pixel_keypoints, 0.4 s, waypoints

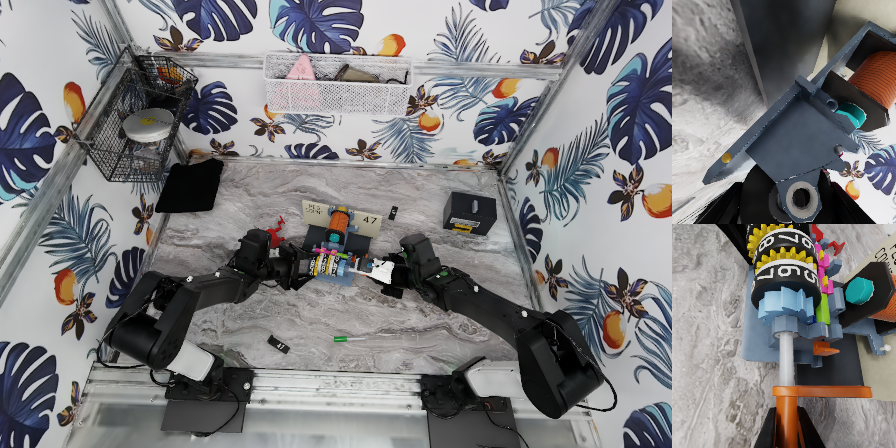R 94 132 919, -62 6 78, 23 -94 25, 14. L -65 110 938, 81 -1 59, 16 -96 -24, 56. Camera 936, 2 -56 -83

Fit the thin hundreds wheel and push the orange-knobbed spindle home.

R571579500535580502536569498 L435565501478542502475575499
